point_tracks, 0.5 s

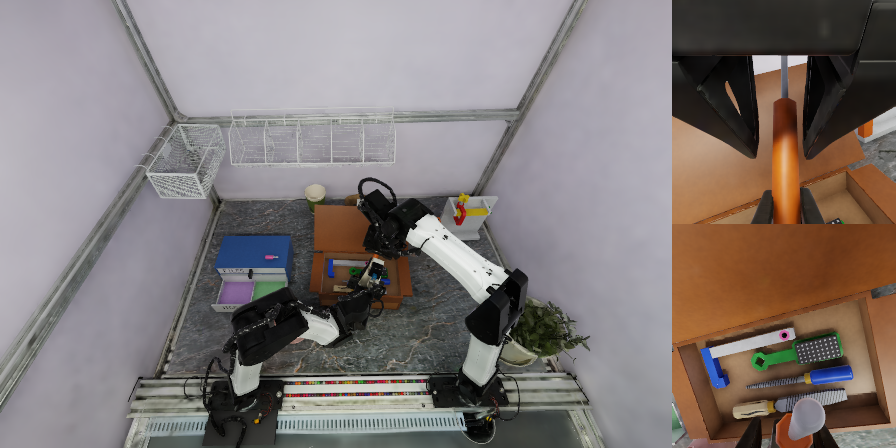R 121 77 808, -8 36 93, 93 36 -6, 29. L 111 118 817, 33 -75 58, 93 35 -7, 14. Camera 888, -1 -63 -77
0: (387.3, 237.3, 0.696)
1: (369.3, 246.9, 0.810)
2: (384.9, 253.0, 0.807)
10: (362.1, 299.9, 0.748)
11: (378.5, 265.5, 0.816)
12: (367.7, 261.3, 0.818)

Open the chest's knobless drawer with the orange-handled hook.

0: (390.4, 237.1, 0.681)
1: (372.8, 248.3, 0.794)
2: (388.9, 254.3, 0.789)
10: (362.0, 299.9, 0.748)
11: (376.2, 264.6, 0.816)
12: (369.9, 262.2, 0.818)
